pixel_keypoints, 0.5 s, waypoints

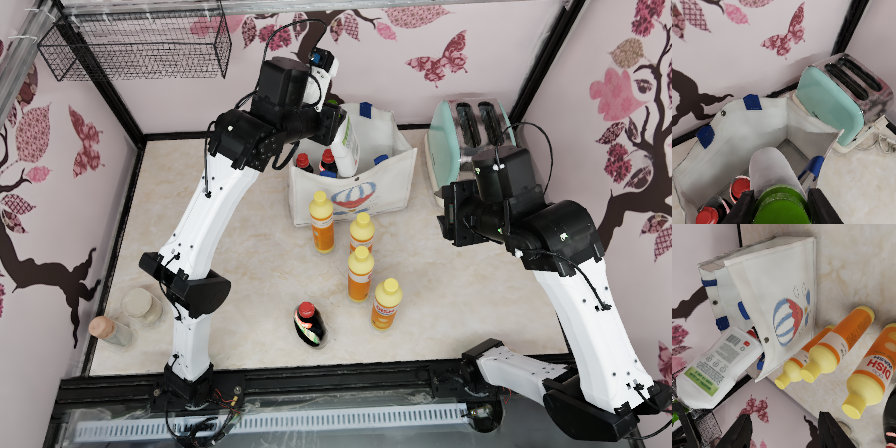R 186 -32 708, -30 -17 94, 9 98 20, 41. L -5 -209 765, 51 -35 79, 84 41 -36, 30. Camera 962, -2 -50 -87

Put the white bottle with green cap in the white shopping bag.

R649489500605445499606500501 L496349622516324621506323602
